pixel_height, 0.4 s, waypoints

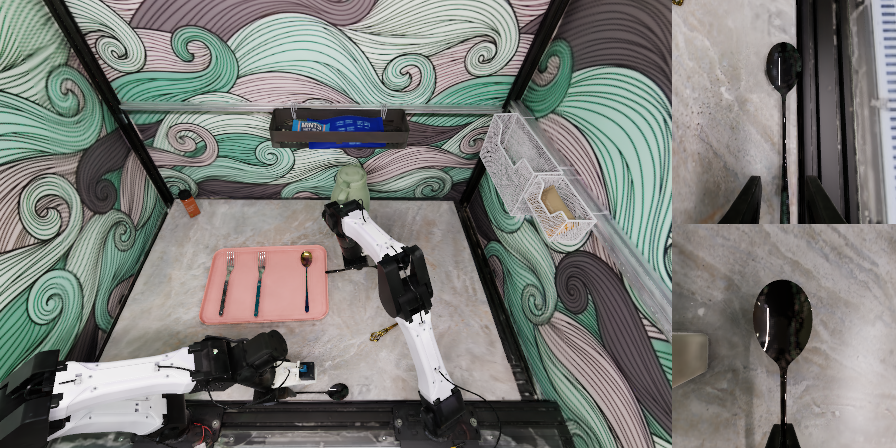R 78 817 520, 26 97 1, 12 -2 -99, 4. L -96 804 182, 53 85 -1, 0 -1 -100, 33. Camera 877, 1 76 65, 100 -1 0

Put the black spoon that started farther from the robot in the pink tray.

R338264091510455503496 L292386073500500500500
